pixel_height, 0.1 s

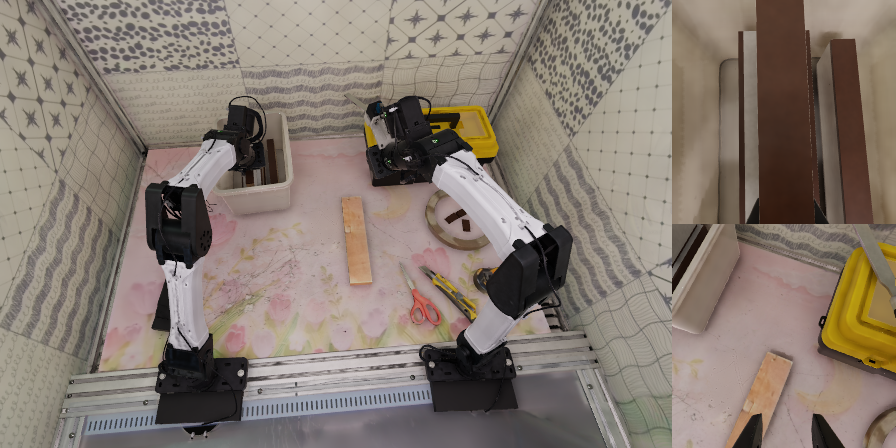R 95 647 573, -30 75 60, 89 0 45, 31. L -245 805 700, -7 84 53, 99 -1 15, 22. Camera 920, 0 85 52, 100 0 0

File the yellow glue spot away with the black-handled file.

R377159273500500500501 L250162113500500500478
